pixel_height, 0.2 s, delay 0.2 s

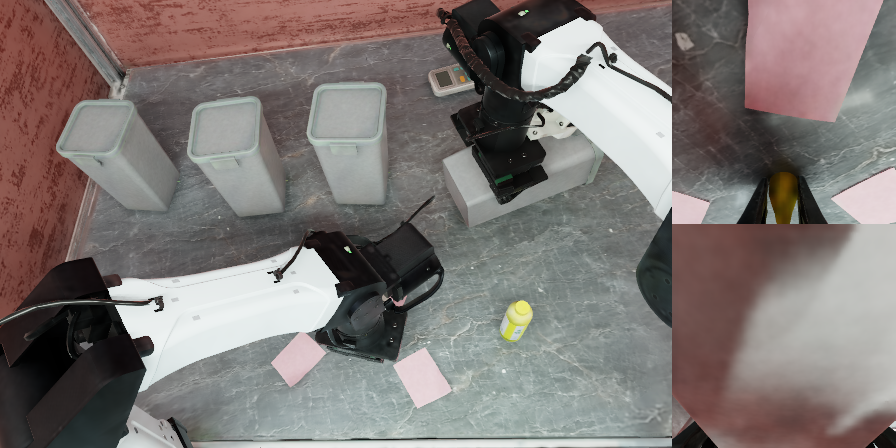R 113 594 385, -3 100 5, 33 5 -94, 85. L -66 681 180, 0 100 0, 96 0 -27, 19. Camera 697, -14 87 47, 99 16 0

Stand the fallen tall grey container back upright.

R515160130513431480481 L368345014499500501487
